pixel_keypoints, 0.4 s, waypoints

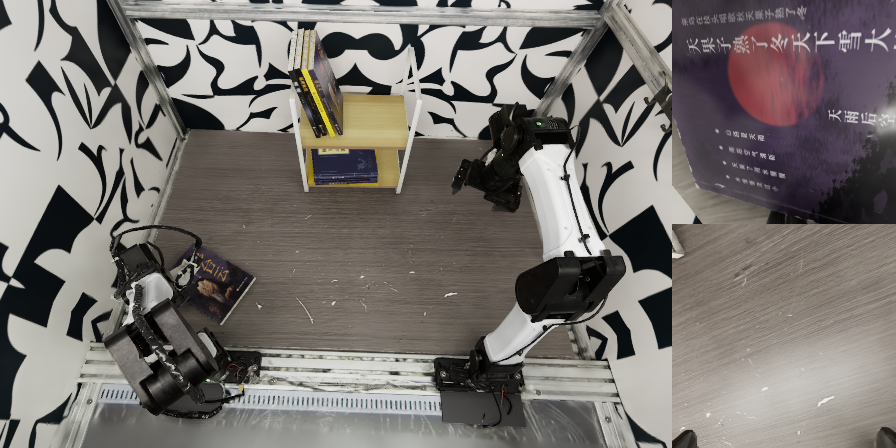R 318 -60 812, -5 35 94, 91 40 -10, 90. L -430 188 914, -30 30 91, 78 63 5, 0. Camera 904, 2 -50 -86

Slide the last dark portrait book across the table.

R664423500615446500662476500 L315600452327614456320607456
